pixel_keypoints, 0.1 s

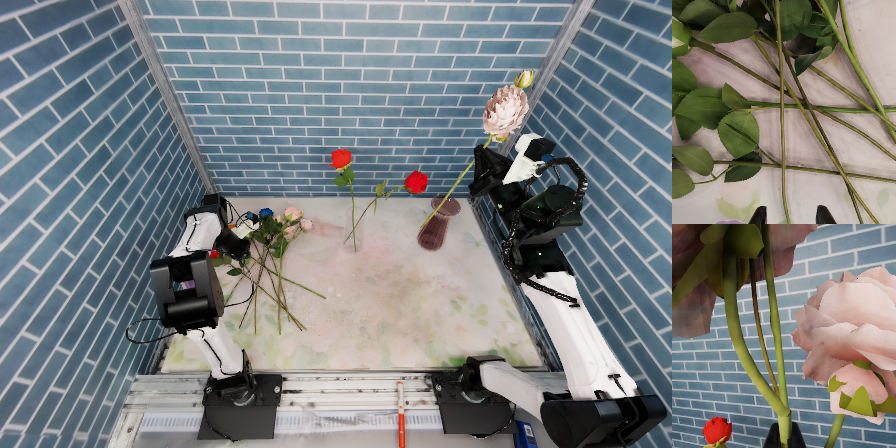R 310 -154 587, -29 -90 34, 94 -18 30, 4. L -304 98 899, 13 47 87, 86 38 -33, 26. Camera 876, 1 -65 -76

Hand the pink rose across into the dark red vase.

R674454523648384533654383524 L391530530414556527401545528
